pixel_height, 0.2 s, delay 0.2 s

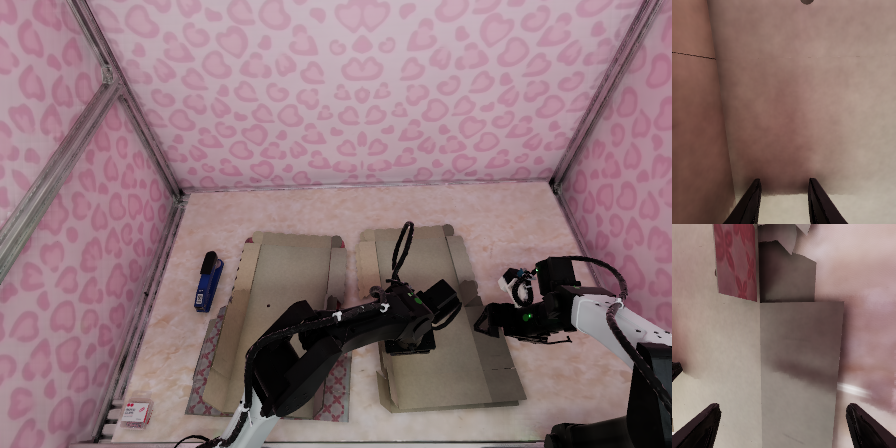R 311 851 377, -42 88 23, 91 42 4, 86. L 115 877 357, 7 98 18, 100 -8 4, 31. Camera 897, -4 78 63, 100 5 0

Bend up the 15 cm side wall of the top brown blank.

R495333034497501497501 L406345012501499502501
